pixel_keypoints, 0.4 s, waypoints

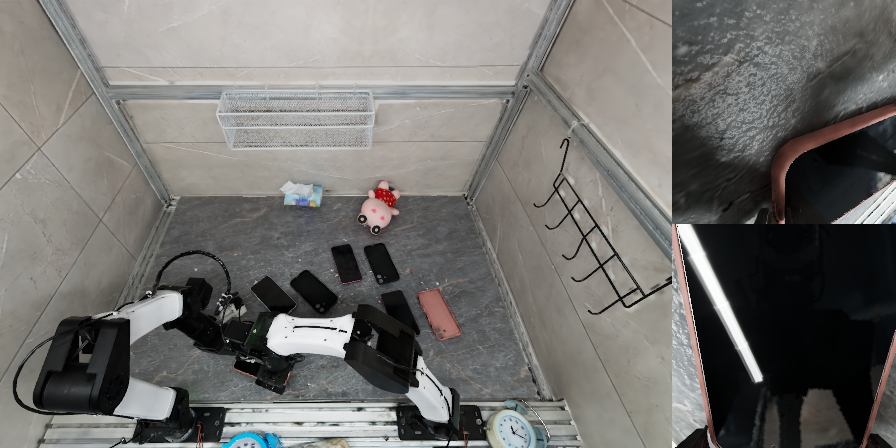R -133 373 810, 2 65 76, 32 -73 61, 72. L -269 337 844, 51 68 53, 80 -14 -59, 10. Camera 888, 0 -64 -77

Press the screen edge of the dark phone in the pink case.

R440693497441742500453692495 L367655500402690503397688497
